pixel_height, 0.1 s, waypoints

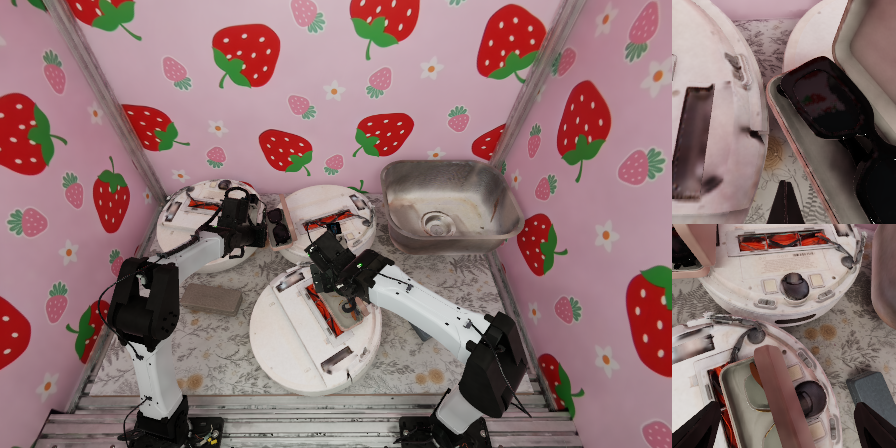R 22 707 451, -3 77 63, 98 -12 18, 95. L -226 811 646, 19 73 65, 98 -10 -18, 0. Camera 908, 1 76 65, 100 -1 0

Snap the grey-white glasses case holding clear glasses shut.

R342270201500499501501 L260234095500502499500
